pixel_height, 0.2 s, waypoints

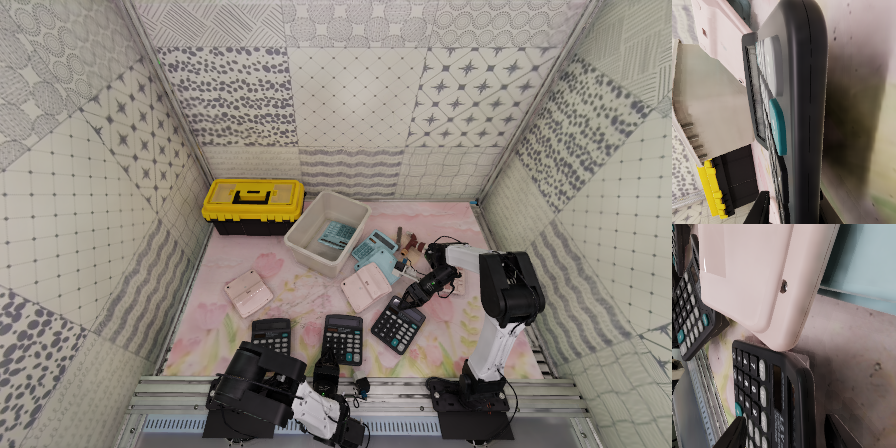R 215 838 355, -68 65 -32, 44 72 53, 48. L -20 844 204, 11 38 92, -7 92 -38, 26. Camera 883, 0 77 64, 100 0 0

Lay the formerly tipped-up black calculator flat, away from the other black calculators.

R401303044503501500456 L329358037492496497530
